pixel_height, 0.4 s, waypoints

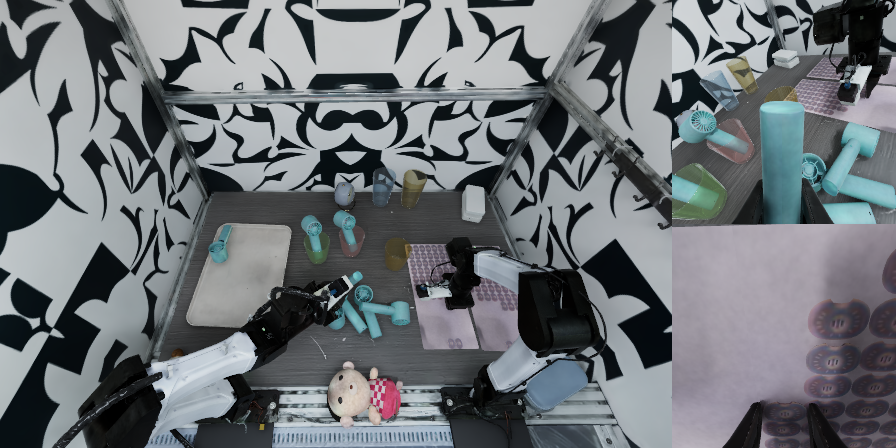R 347 872 392, 0 100 -1, -2 1 100, 30. L 20 704 353, 71 27 65, 58 31 -76, 22. Camera 887, 0 78 62, 100 0 0

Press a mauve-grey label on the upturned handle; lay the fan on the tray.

R449305005497500499490 L343288183500500500489
